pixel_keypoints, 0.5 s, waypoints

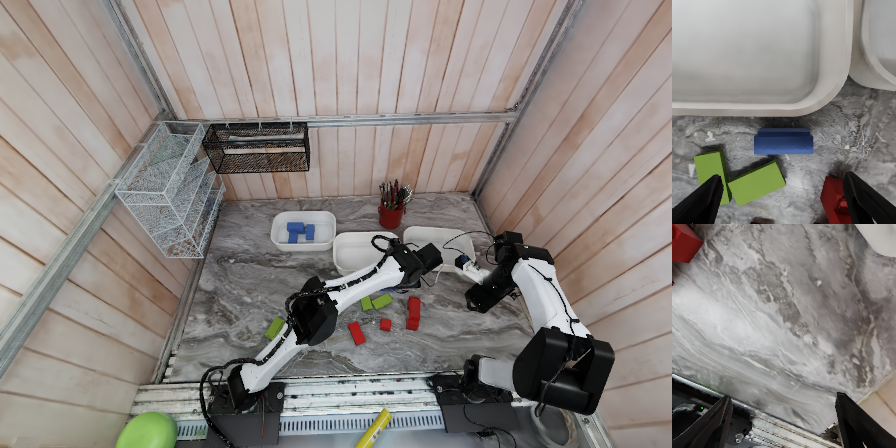R 412 217 804, -2 58 81, 82 -45 34, 76. L 181 174 888, 1 26 97, 100 -5 0, 86. Camera 897, -2 -63 -78

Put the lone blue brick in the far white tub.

R662587500632625502652600498 L566583509575585509539587507
